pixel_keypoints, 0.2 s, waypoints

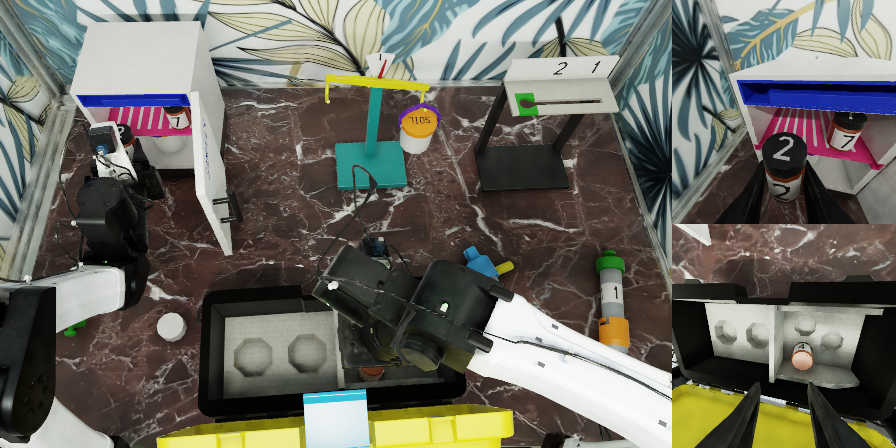R 37 152 661, -22 32 92, 97 -1 23, 48. L -334 -120 823, -22 -81 54, 97 -18 13, 37. Camera 843, 0 -45 -89

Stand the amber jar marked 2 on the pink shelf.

R565677535515692535561688529 L291470502305377499274384501
